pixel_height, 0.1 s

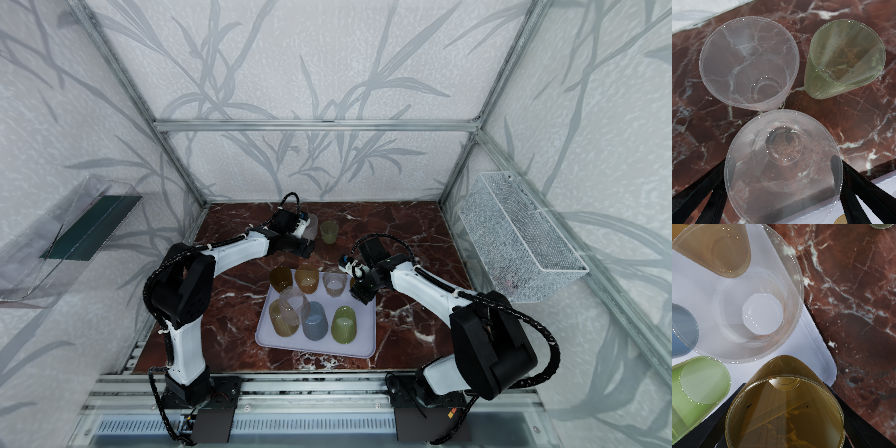R 83 725 328, -28 94 21, 58 -1 81, 71. L -132 728 503, 25 83 50, 89 0 -45, 95. Camera 799, 0 77 64, 100 0 0

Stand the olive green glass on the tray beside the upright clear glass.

R361288063498501499487 L303241076503500498501
